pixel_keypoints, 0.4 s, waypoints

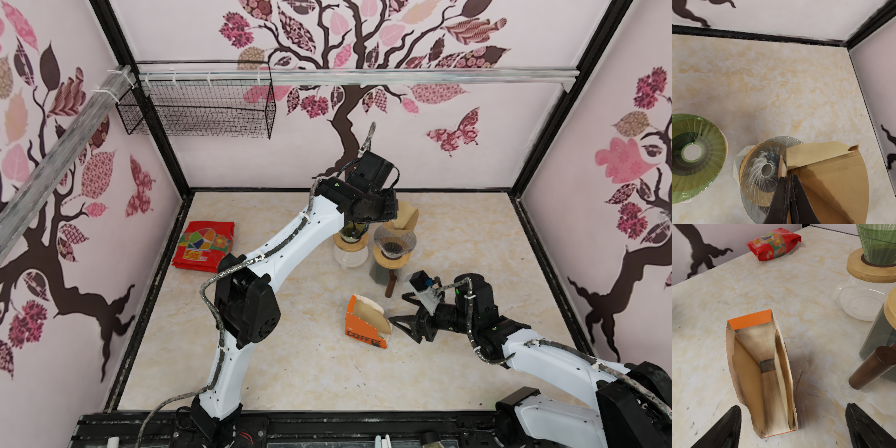R 154 200 835, -78 -1 62, 52 -56 65, 73. L 120 -33 861, 45 6 89, 89 -9 -45, 0. Camera 885, 0 -65 -76

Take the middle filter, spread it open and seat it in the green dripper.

R609652517552668505565615507 L530476527549489526544489521
